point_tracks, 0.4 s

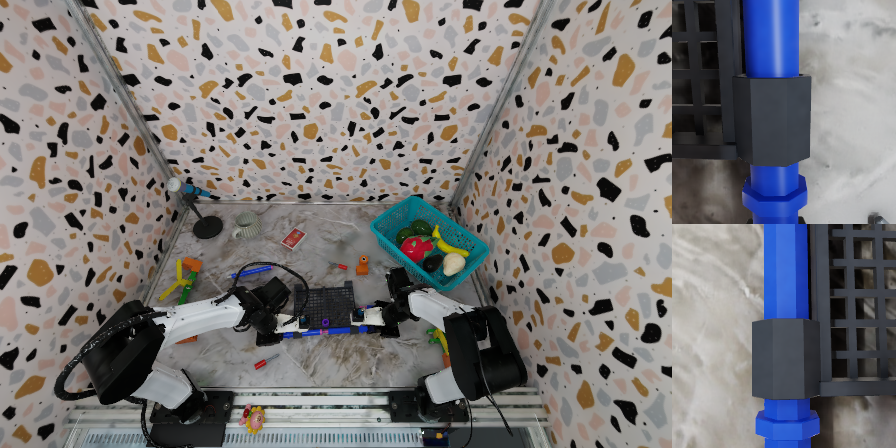R 103 318 865, -52 58 63, -8 -77 64, 16. L -167 331 846, 21 62 76, 8 76 -65, 15. Camera 889, 1 -64 -76
0: (395.4, 313.6, 0.789)
1: (370.6, 334.4, 0.854)
2: (368.9, 322.7, 0.876)
10: (263.5, 320.6, 0.756)
11: (279.6, 341.3, 0.835)
12: (280.1, 329.2, 0.858)

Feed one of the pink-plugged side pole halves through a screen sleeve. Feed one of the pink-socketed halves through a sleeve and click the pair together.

0: (397.9, 314.4, 0.791)
1: (373.5, 332.9, 0.861)
2: (372.4, 326.3, 0.874)
10: (259.2, 322.8, 0.754)
11: (275.1, 340.9, 0.838)
12: (275.5, 334.1, 0.851)
